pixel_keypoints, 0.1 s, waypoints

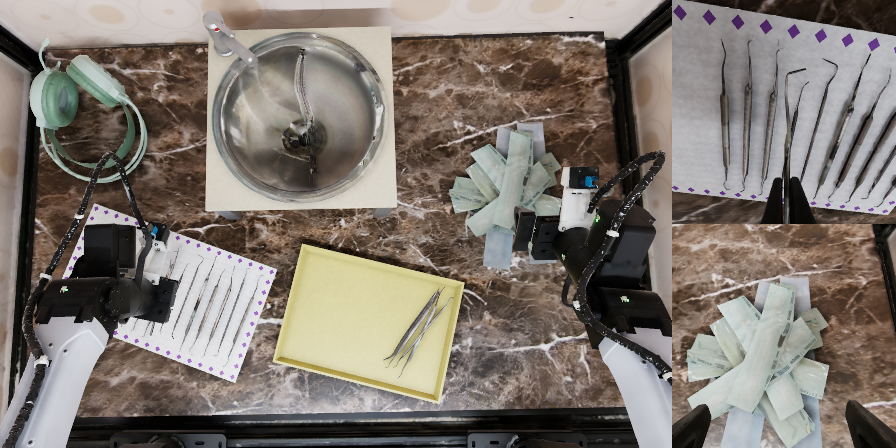R 346 -20 775, 1 -52 85, 100 -3 -2, 94. L -300 120 814, 0 11 99, 98 20 -3, 3. Camera 885, -2 -13 -99

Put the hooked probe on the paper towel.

R743546501676483500747482500 L283596489323590491313586491
